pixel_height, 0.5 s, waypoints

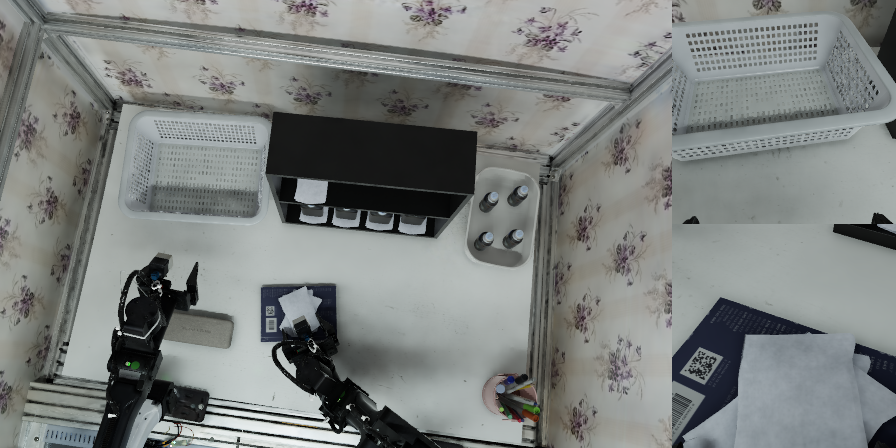R -67 1444 89, -37 48 80, 91 -1 42, 82. L -328 1287 208, 18 42 89, 98 0 -20, 75. Camera 1481, 1 97 23, 100 -1 0

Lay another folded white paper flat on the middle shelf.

R303324031501502502501 L178264195500500500499
